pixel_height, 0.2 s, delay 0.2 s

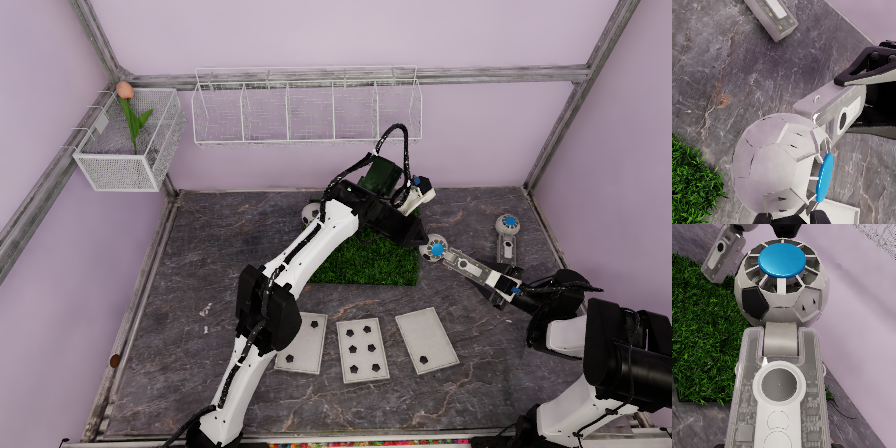R 318 746 477, -76 8 64, 48 -59 65, 46. L 183 670 516, 74 67 6, 45 -44 -78, 18. Camera 878, -1 77 64, 100 1 0

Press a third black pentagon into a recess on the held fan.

R476271132500500500455 L419239205500500501494
